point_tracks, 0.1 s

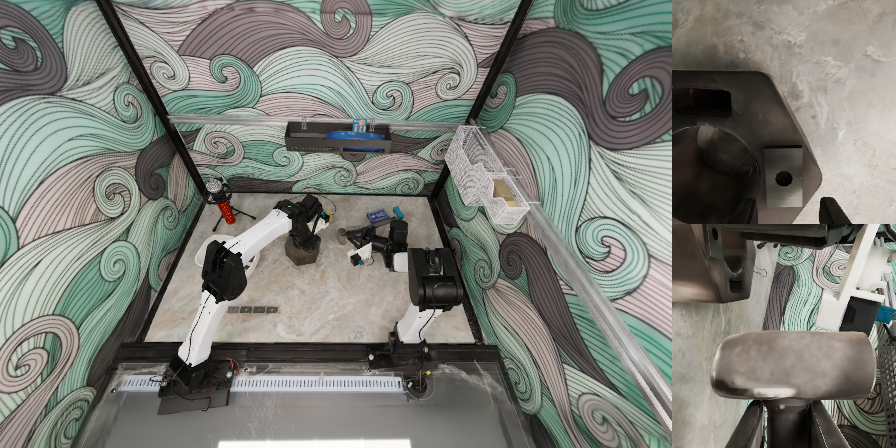R 52 43 904, -88 -25 41, -10 -73 -67, 20. L -99 82 932, 14 48 86, 71 55 -43, 35. Camera 882, 3 -63 -77
0: (381.4, 244.8, 0.855)
1: (350.6, 239.3, 0.917)
2: (349.9, 231.7, 0.890)
10: (301.4, 231.2, 0.829)
11: (314.6, 250.0, 0.921)
12: (305.0, 241.5, 0.944)

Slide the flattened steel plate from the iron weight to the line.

0: (381.4, 244.8, 0.855)
1: (350.4, 237.4, 0.910)
2: (350.1, 233.6, 0.897)
10: (302.1, 232.0, 0.838)
11: (315.0, 250.4, 0.930)
12: (305.6, 242.2, 0.953)
